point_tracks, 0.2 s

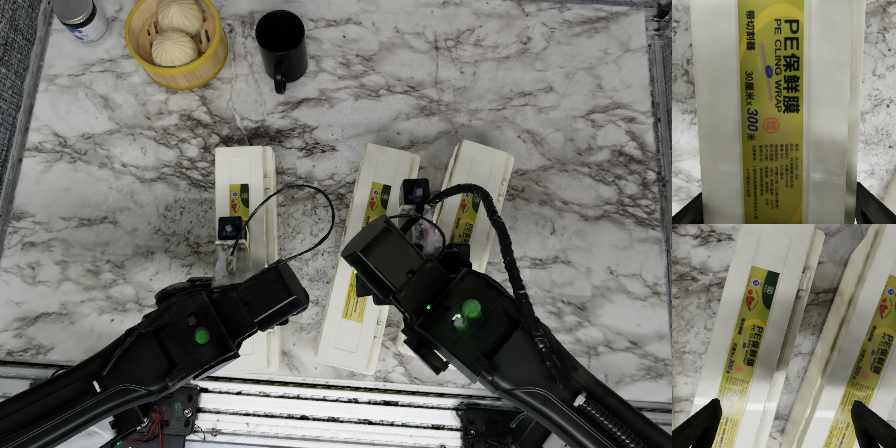R 94 45 638, 0 -21 98, 100 -3 -1, 92. L -133 95 695, -3 -13 99, 100 -4 3, 85. Camera 780, 0 -21 -98
0: (421.0, 287.9, 0.521)
1: (364.1, 258.5, 0.639)
2: (447.1, 256.4, 0.638)
10: (230.0, 315.3, 0.576)
11: (281.2, 287.2, 0.696)
12: (209.3, 290.5, 0.693)

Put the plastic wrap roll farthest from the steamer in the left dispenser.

0: (420.9, 287.9, 0.521)
1: (363.7, 258.5, 0.639)
2: (447.5, 256.4, 0.638)
10: (223.6, 315.9, 0.559)
11: (280.3, 287.8, 0.679)
12: (201.2, 290.8, 0.677)
